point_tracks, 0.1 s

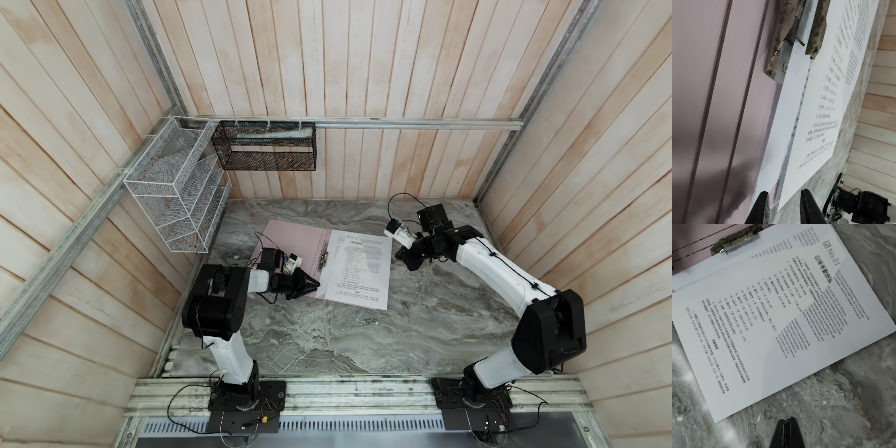R 194 100 852, -45 28 85, 61 -60 52, 0. L -71 210 930, 82 20 53, 52 -65 -55, 20. Camera 876, 1 -65 -76
0: (426.4, 248.1, 0.750)
1: (396.7, 258.3, 0.846)
2: (399.9, 254.0, 0.857)
10: (282.5, 282.8, 0.866)
11: (318.0, 282.7, 0.919)
12: (312.4, 288.9, 0.941)

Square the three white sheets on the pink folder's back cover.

10: (280.2, 281.8, 0.845)
11: (317.1, 282.2, 0.895)
12: (311.5, 288.4, 0.918)
